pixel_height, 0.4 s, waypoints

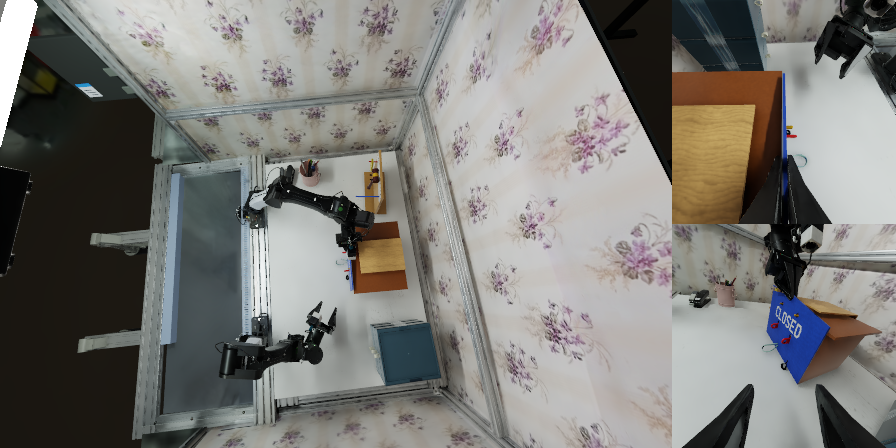R -38 1136 -32, 41 11 91, 90 -24 -37, 59. L 52 1084 171, 7 64 -76, -100 0 -9, 5. Camera 1279, 0 96 27, 100 0 0

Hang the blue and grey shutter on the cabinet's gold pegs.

R328307143500500500501 L350256194500499500523
